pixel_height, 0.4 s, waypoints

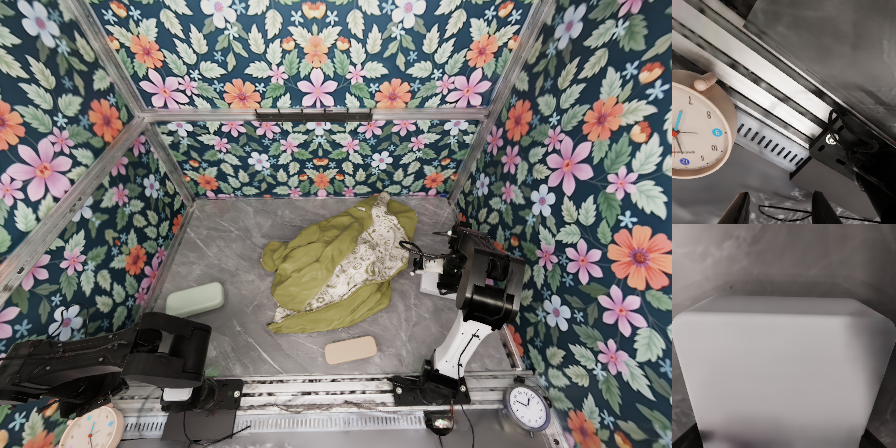R 369 837 440, 2 100 0, 26 0 96, 80. L -504 734 101, 0 100 0, 80 0 60, 34. Camera 857, 0 77 64, 100 0 0

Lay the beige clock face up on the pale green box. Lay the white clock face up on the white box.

R442283014499500502513 L115393123500500500499
